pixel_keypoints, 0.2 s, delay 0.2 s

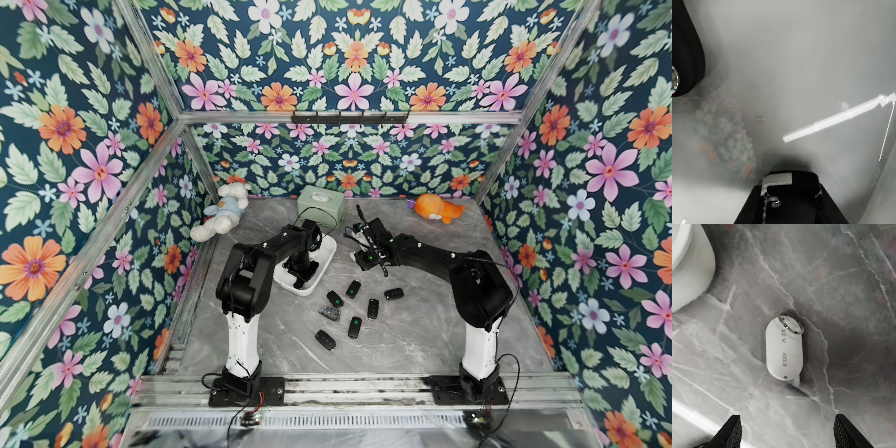R 100 121 974, -26 23 94, 85 -41 33, 54. L -116 189 976, -2 63 77, 90 35 -26, 33. Camera 896, 0 -63 -78

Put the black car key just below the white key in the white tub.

R542544500519559498537543502 L466553498477585495460574500
